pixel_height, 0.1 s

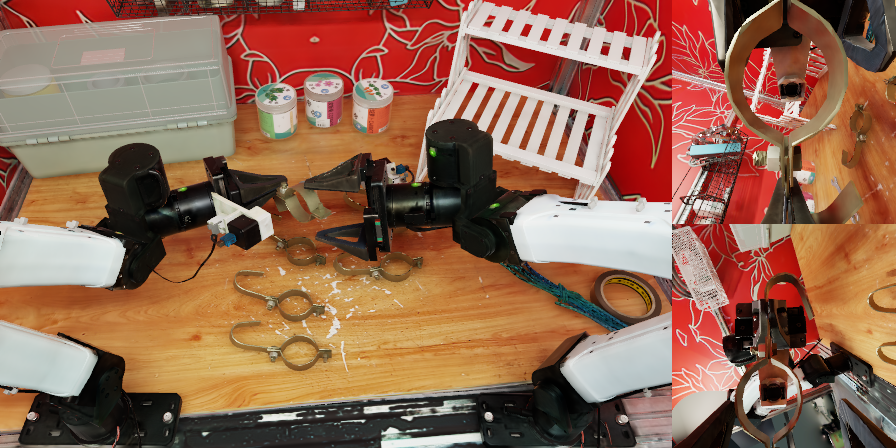R -17 492 448, -98 20 10, 16 94 -31, 75. L -78 506 512, 91 3 41, 9 96 -27, 2. Camera 708, 1 76 65, 100 -1 0

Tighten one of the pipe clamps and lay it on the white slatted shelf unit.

R313201227505501501499 L278183202500500500498
